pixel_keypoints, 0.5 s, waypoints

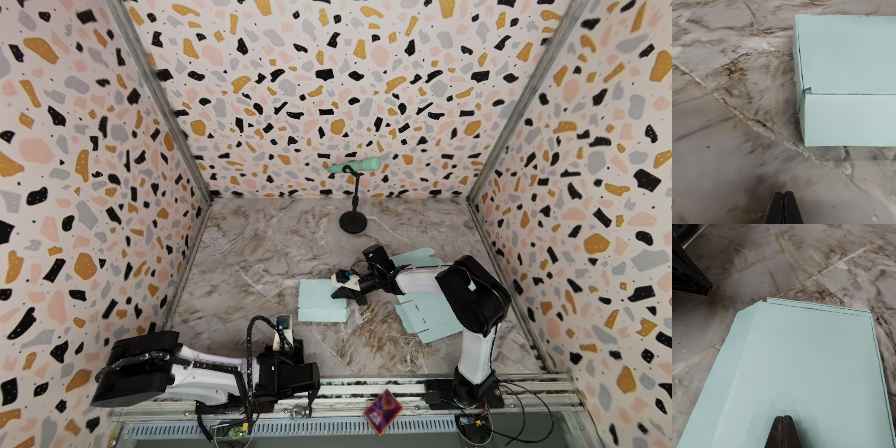R -1 229 875, -87 40 27, -16 -76 62, 0. L -135 328 810, 3 -29 96, 100 -1 -3, 0. Camera 868, 2 -65 -76

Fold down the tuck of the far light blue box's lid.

R534587501500612501499603501 L472711524480662519473662518
